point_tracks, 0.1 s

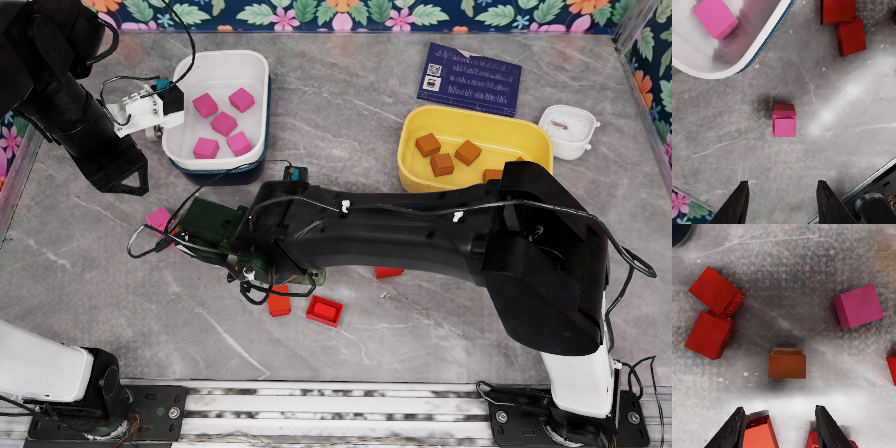R -58 45 698, 6 5 100, 99 11 -6, 49. L -273 -64 642, 11 42 90, 63 67 -39, 49. Camera 701, -1 -48 -88
0: (281.9, 256.8, 0.578)
1: (272.4, 252.6, 0.700)
2: (319.7, 258.0, 0.696)
10: (76.7, 120.4, 0.534)
11: (142.6, 192.6, 0.629)
12: (118.2, 159.6, 0.656)

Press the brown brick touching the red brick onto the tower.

0: (279.8, 255.7, 0.578)
1: (272.7, 250.1, 0.700)
2: (320.3, 256.0, 0.694)
10: (76.7, 120.4, 0.534)
11: (142.8, 193.0, 0.629)
12: (118.0, 159.3, 0.656)
